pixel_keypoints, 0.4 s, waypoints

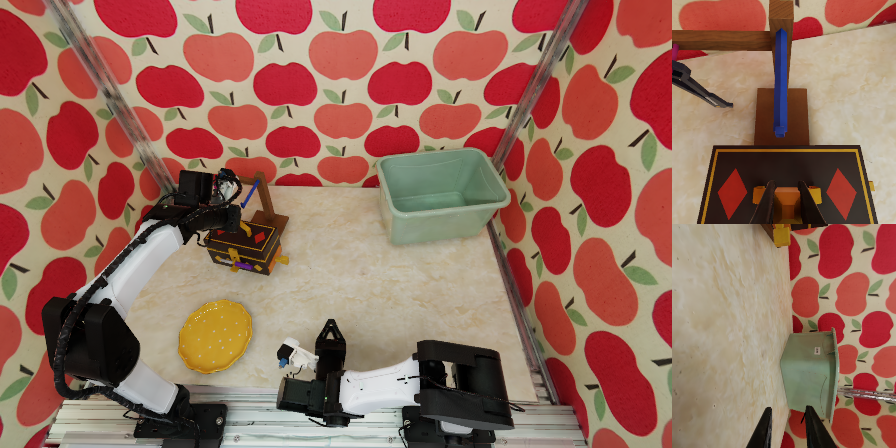R -12 248 773, 2 -62 79, 7 -78 -62, 25. L -268 -24 860, 20 -6 98, 97 19 -18, 16. Camera 885, -1 -61 -79

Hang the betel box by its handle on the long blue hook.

R493728500494663503496644497 L371478474402469476394468473
